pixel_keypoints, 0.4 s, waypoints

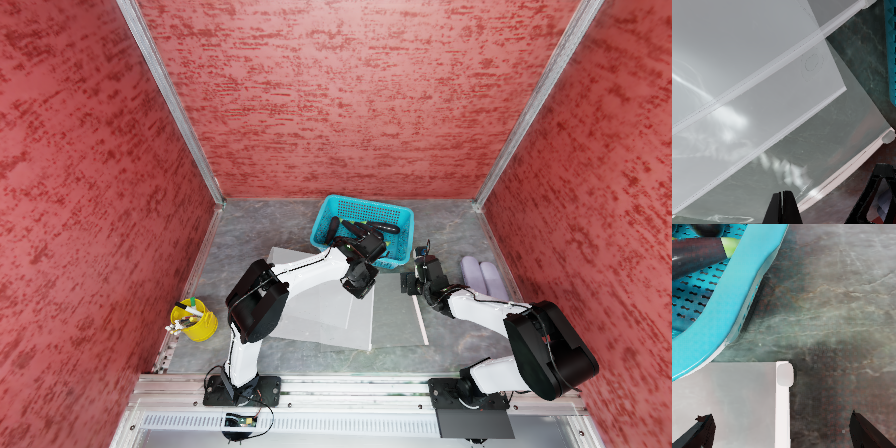R 266 180 915, -3 -5 100, 100 -6 2, 78. L 98 202 857, 31 51 80, 63 -74 23, 0. Camera 880, 0 -64 -77

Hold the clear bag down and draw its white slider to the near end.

R590591500565577500590575500 L533579519543598511540606510
